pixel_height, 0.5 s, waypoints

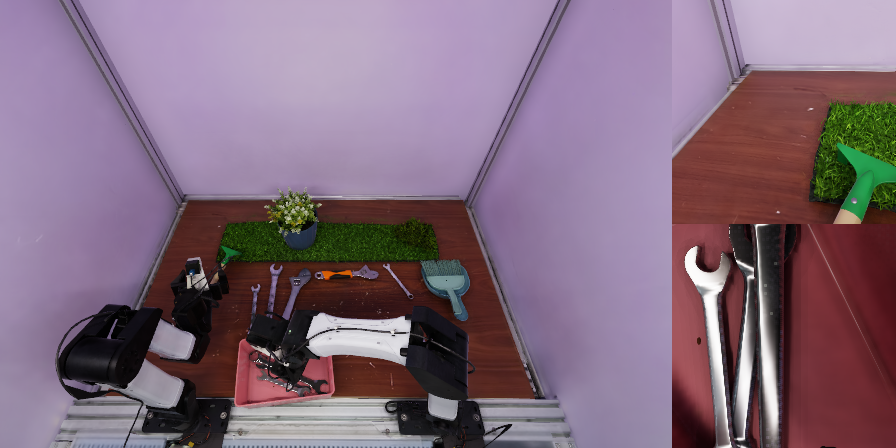R -117 806 233, -17 98 6, 38 1 92, 28. L -396 772 479, -28 14 95, 96 12 26, 93. Camera 886, -1 76 65, 100 1 0

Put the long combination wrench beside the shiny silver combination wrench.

R287367067501499504501 L202272115500500500500
